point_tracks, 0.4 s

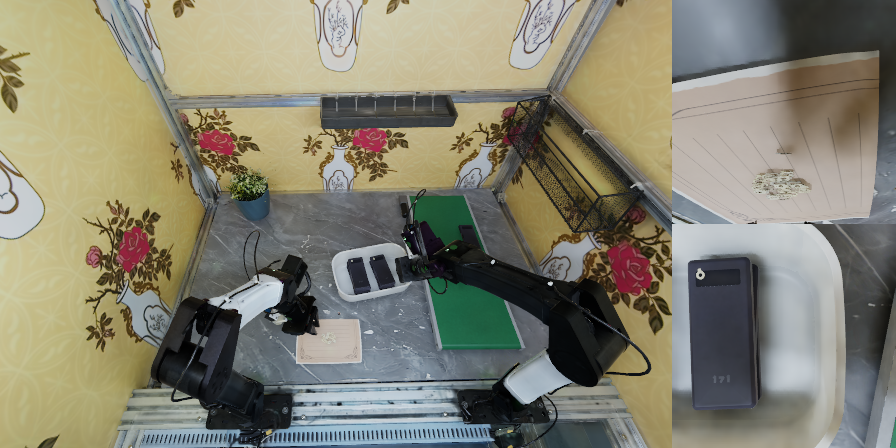R 210 129 863, -10 21 97, 98 -15 13, 61. L -61 289 831, 42 67 62, 26 -74 62, 19. Camera 871, -2 -64 -77
0: (425.3, 266.0, 0.746)
1: (395.6, 271.3, 0.857)
2: (422.3, 266.6, 0.868)
10: (291.6, 306.9, 0.757)
11: (316.0, 321.7, 0.843)
12: (311.6, 335.2, 0.819)

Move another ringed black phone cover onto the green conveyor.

0: (404.0, 266.5, 0.738)
1: (377.9, 271.2, 0.851)
2: (405.6, 266.4, 0.859)
10: (291.6, 306.8, 0.757)
11: (316.0, 321.5, 0.844)
12: (311.6, 335.4, 0.819)
